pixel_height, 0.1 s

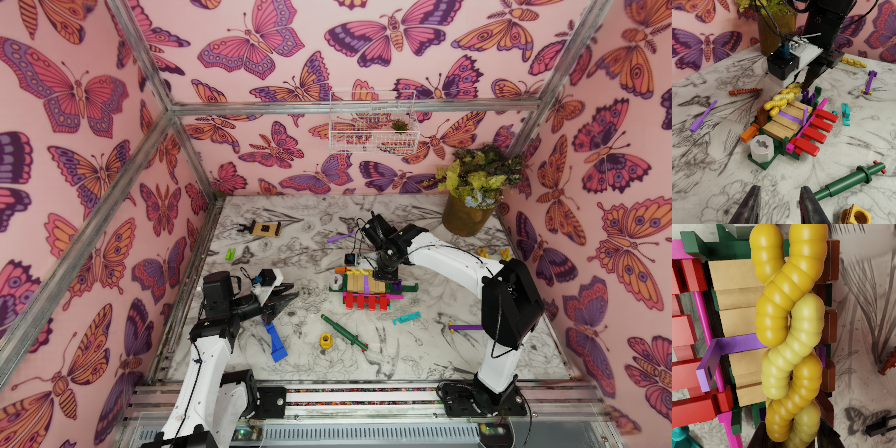R 122 781 447, -9 97 24, 10 -23 97, 25. L -127 701 344, 83 27 48, 50 0 -86, 28. Camera 885, -1 78 63, 100 2 0

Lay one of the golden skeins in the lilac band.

R380271104501500500475 L291291184500500500499
